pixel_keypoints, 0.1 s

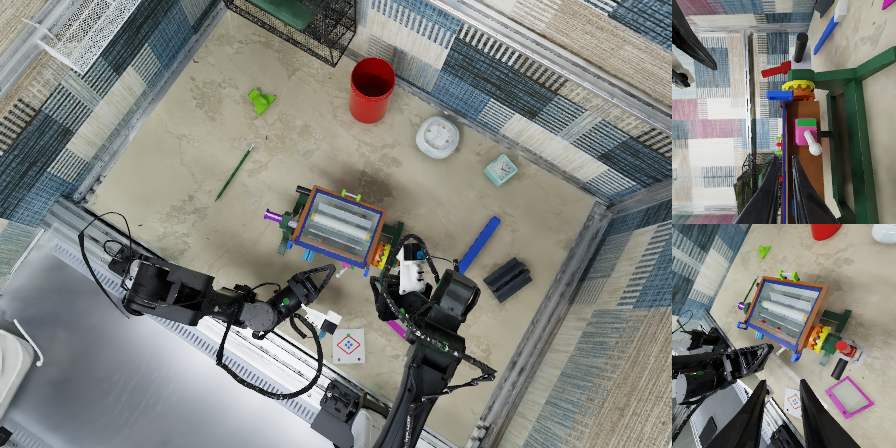R 92 112 946, -44 -38 81, 88 -3 47, 36. L -15 102 1058, 80 -59 11, 0 18 98, 13. Camera 1189, 0 -18 -98

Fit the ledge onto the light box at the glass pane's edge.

R581632500533586498559583501 L449618499493570496493568502
